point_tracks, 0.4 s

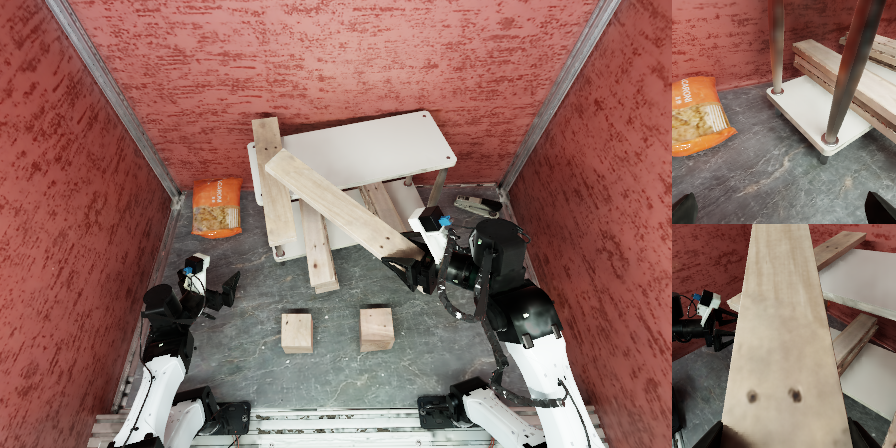R 115 48 675, -79 -24 56, 57 -61 55, 66. L -292 118 907, 34 -60 72, 94 27 -22, 92. Camera 1005, -2 -56 -83
0: (460.5, 269.7, 0.608)
1: (386.0, 264.9, 0.652)
2: (407.9, 235.2, 0.698)
10: (189.6, 307.6, 0.820)
11: (239.6, 277.8, 0.895)
12: (200.9, 264.4, 0.919)

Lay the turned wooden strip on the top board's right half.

0: (474.8, 246.8, 0.604)
1: (404.2, 230.9, 0.662)
2: (425.4, 210.5, 0.691)
10: (205.7, 310.4, 0.815)
11: (252.4, 278.9, 0.896)
12: (211.5, 268.6, 0.917)
